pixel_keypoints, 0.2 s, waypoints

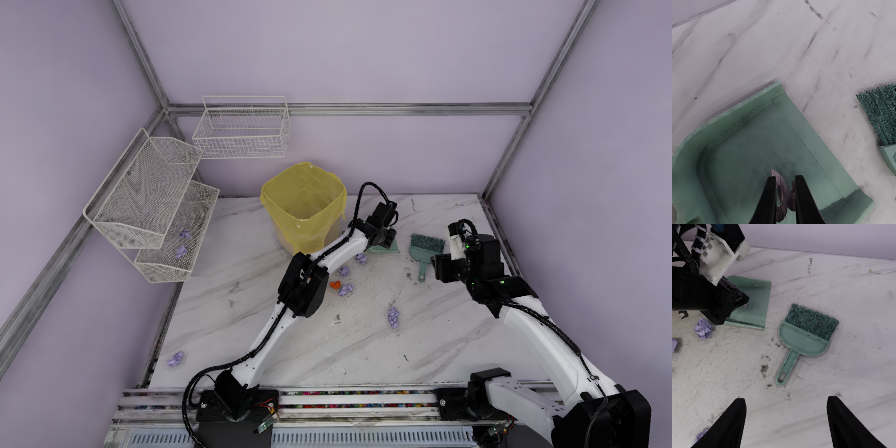R 301 96 843, -14 -16 98, 98 -14 11, 58. L 168 36 1073, 33 4 94, 86 41 -32, 10. Camera 904, 0 -63 -78

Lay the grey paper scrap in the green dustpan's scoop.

R632572500593555500621548501 L541513510550513510545510507
